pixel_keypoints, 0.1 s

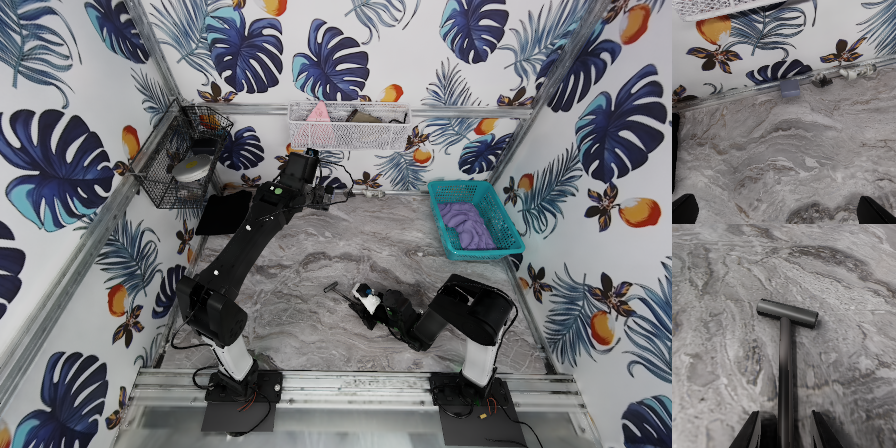R 61 256 908, -73 -13 67, 58 -64 51, 30. L -77 -96 804, 9 -21 97, 97 25 -4, 93. Camera 881, 1 -63 -78

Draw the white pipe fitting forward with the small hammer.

R550637502517622511521615494 L465457500
